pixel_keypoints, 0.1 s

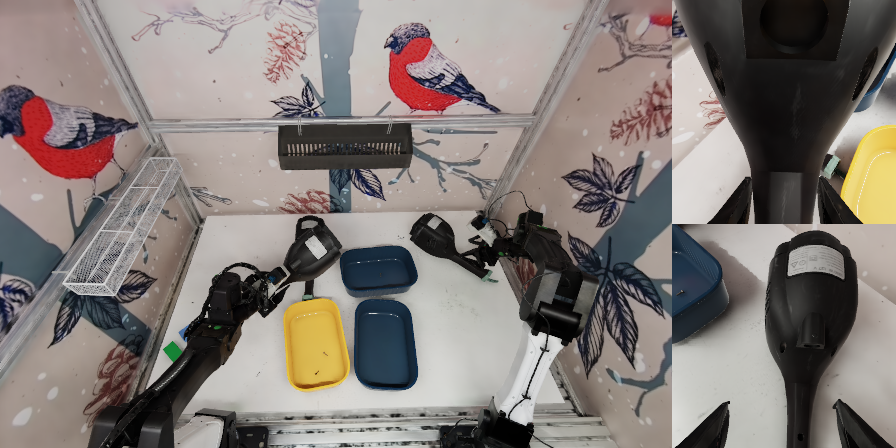R 428 80 983, -59 10 80, 62 -59 52, 72. L -151 155 823, 52 -32 79, 65 75 -13, 44. Camera 896, 0 -67 -74

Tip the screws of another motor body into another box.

R670535500625552497638523502 L409606505441570512435564505
